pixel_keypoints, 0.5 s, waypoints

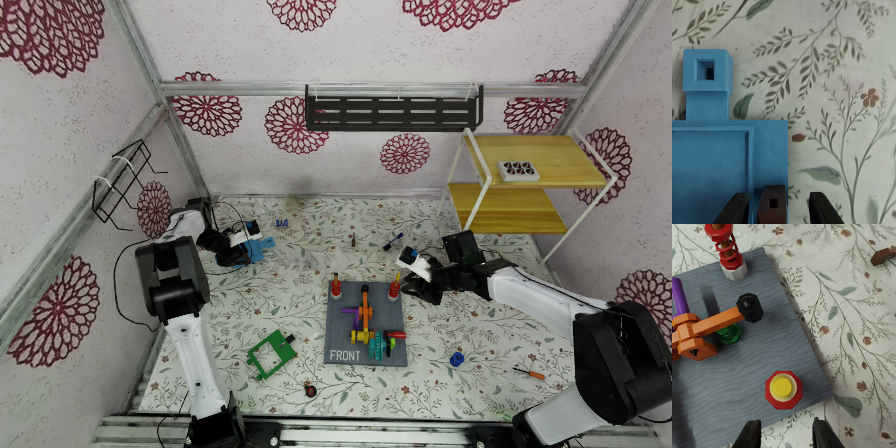R 188 158 816, -62 26 74, 42 -69 59, 33. L -277 99 953, 46 42 78, 38 70 -60, 33. Camera 833, -1 -65 -76

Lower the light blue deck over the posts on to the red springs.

R612581500569601503574580497 L380527502411552512409546491
